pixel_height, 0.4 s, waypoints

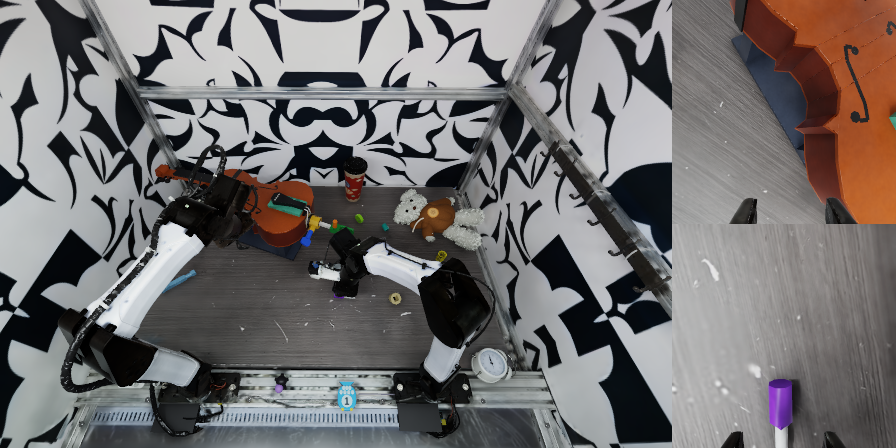R 22 835 401, -28 96 6, 17 -1 98, 36. L -255 626 475, -14 80 58, 76 -28 58, 32. Camera 897, 1 79 61, 100 -1 0

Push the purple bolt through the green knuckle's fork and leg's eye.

R343289058499499497499 L214228269492463482501
